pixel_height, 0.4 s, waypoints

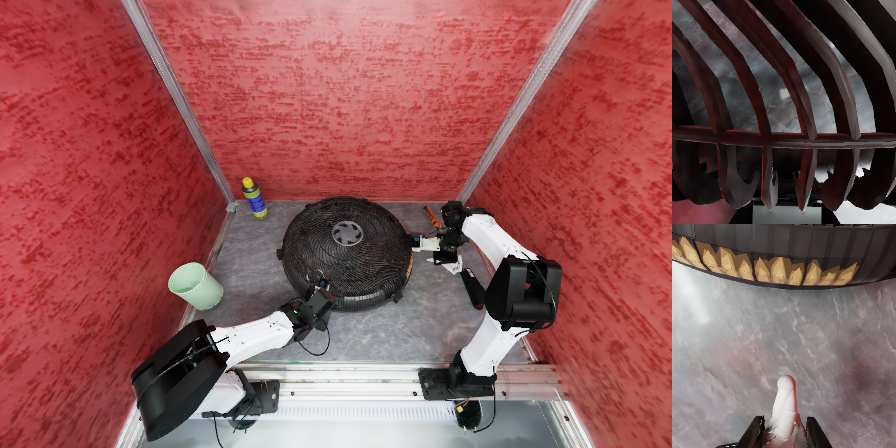R 374 693 404, 0 100 2, 27 -2 96, 21. L -50 778 248, 17 88 45, 94 -1 -34, 27. Camera 797, 1 77 63, 100 -1 0

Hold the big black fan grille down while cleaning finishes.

R437260104500501501479 L319310022501492501483
